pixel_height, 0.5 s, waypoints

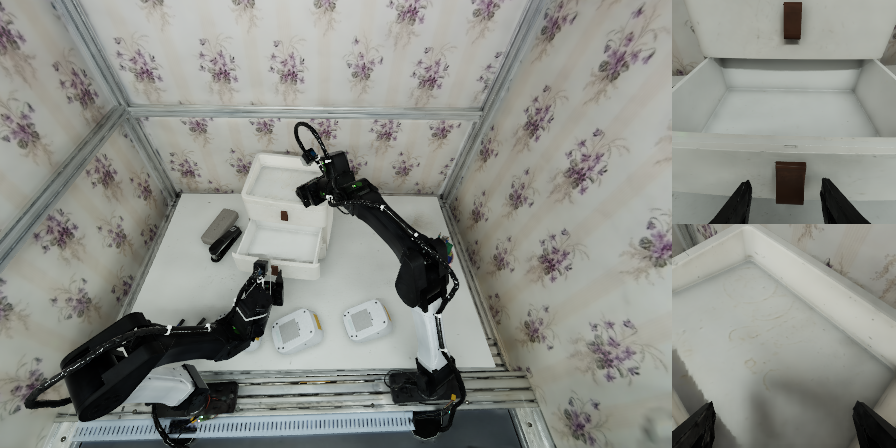R -55 611 660, -51 55 67, 77 -7 64, 89. L -162 748 432, 9 24 97, 100 0 -9, 43. Camera 882, 3 77 64, 100 -3 0

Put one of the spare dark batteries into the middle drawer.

R314195244496500498501 L271280131498504501501
